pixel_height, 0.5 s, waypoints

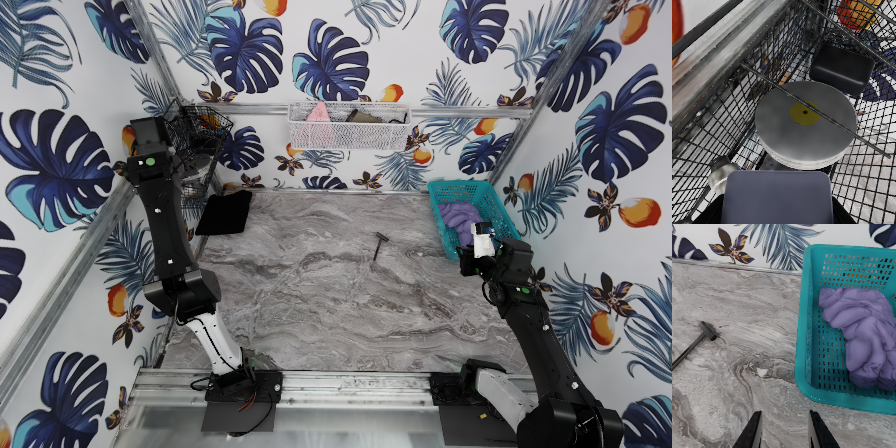R 379 676 450, -11 50 86, 99 -1 13, 28. L -427 496 590, -37 59 71, 88 -1 47, 53. Camera 881, 1 78 63, 100 -1 0

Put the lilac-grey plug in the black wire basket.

R464249204500500500501 L173167387500502502460
